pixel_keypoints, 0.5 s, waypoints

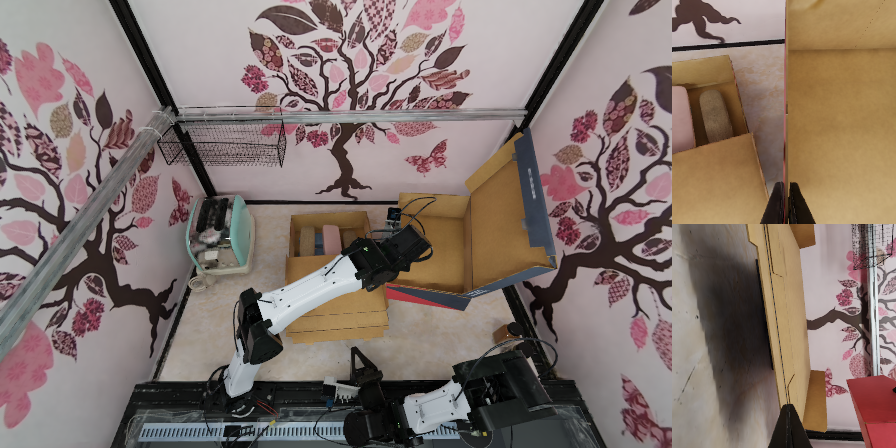R 52 349 734, -31 -64 70, 10 -75 -65, 0. L 152 66 737, 27 -14 95, 96 11 -26, 2. Camera 887, 0 -64 -77

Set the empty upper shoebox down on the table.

R547762533528696533528692534 L573589521571563523566563518
